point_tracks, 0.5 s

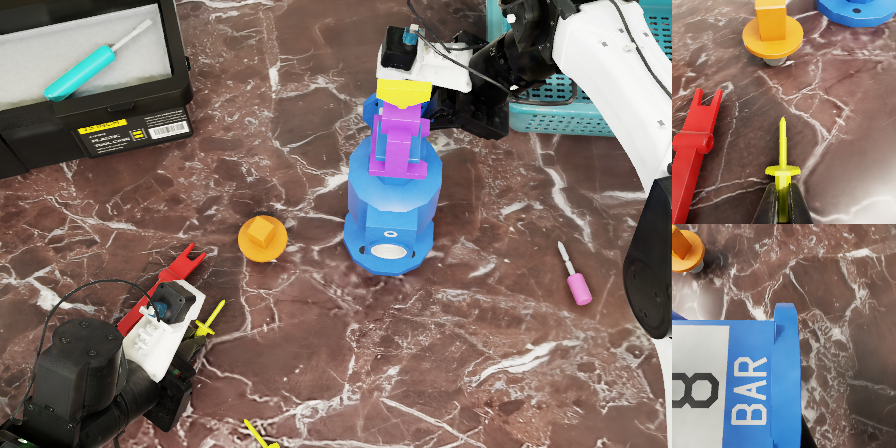R 100 -113 880, -55 31 78, 9 -90 42, 9. L -152 124 865, 46 -32 83, 81 54 -24, 9. Camera 857, -1 -41 -91
0: (508.5, 67.1, 0.787)
1: (428.6, 129.9, 0.874)
2: (429.7, 107.1, 0.886)
10: (113.6, 398.4, 0.766)
11: (202.0, 349.9, 0.862)
12: (181.1, 334.3, 0.869)

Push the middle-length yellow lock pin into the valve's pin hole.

0: (511.6, 65.7, 0.788)
1: (432.0, 125.3, 0.877)
2: (432.9, 109.5, 0.886)
10: (101.3, 411.1, 0.709)
11: (190.3, 353.3, 0.808)
12: (174.2, 342.5, 0.813)
